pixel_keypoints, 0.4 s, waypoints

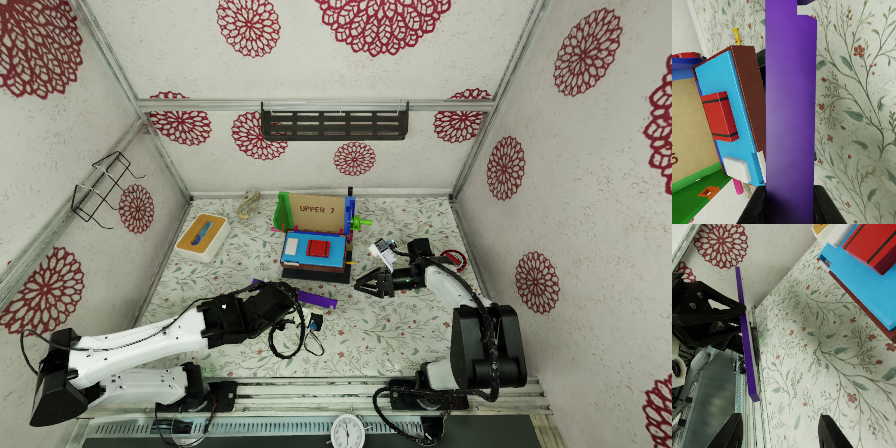R 68 164 775, -97 16 20, 20 -5 98, 43. L -111 190 746, 33 -7 94, -28 95 16, 26. Camera 879, 0 -64 -77

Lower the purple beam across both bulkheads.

R555573475510599472511586464 L443629484467603482468592484
